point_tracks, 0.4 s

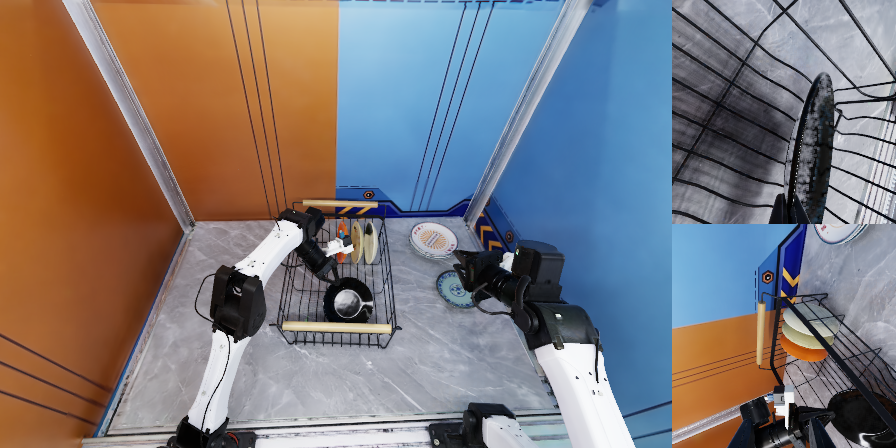R 285 85 663, -29 -27 92, 11 94 31, 29. L -1 168 840, 57 73 39, 41 15 -90, 4. Camera 852, 1 -70 -71
0: (502.0, 284.7, 0.553)
1: (459.6, 250.9, 0.656)
2: (459.1, 270.1, 0.671)
10: (311.0, 253.3, 0.794)
11: (337.4, 282.8, 0.830)
12: (334.1, 280.1, 0.851)

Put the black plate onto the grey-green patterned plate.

0: (475.2, 284.6, 0.555)
1: (428.0, 253.2, 0.647)
2: (429.7, 271.9, 0.666)
10: (294.2, 231.2, 0.703)
11: (334.6, 250.4, 0.749)
12: (330.4, 251.1, 0.765)
